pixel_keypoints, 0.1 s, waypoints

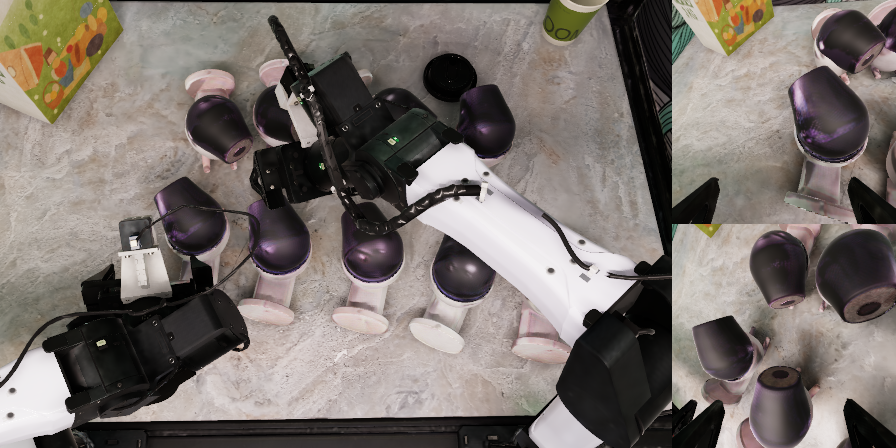R -57 -62 735, -52 4 85, 82 -27 51, 90. L -223 55 723, -24 -50 83, 97 -12 21, 94. Camera 828, 2 -37 -93

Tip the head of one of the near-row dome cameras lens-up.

R444391517364464500431419510 L344710525399587502304590512
